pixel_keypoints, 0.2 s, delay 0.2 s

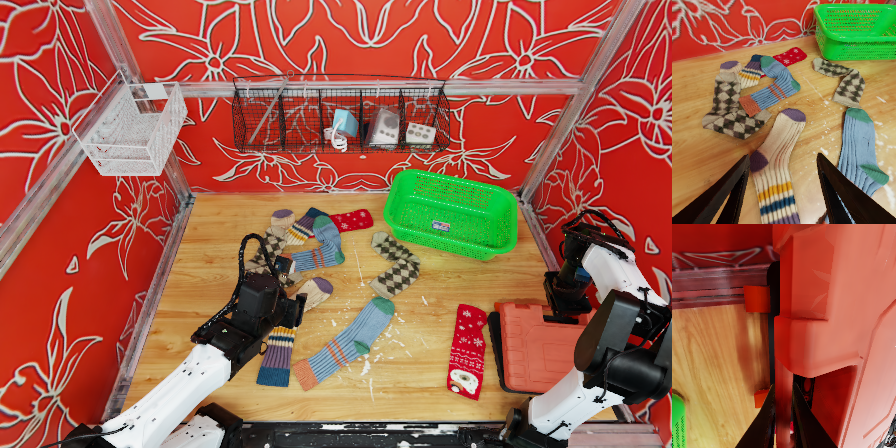R 524 205 849, 16 68 72, -8 73 -67, 14. L -108 163 835, 28 -19 94, 94 25 -22, 70. Camera 875, -1 -65 -76

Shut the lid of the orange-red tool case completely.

R726593543709625537712639544 L431636500473613499436594501
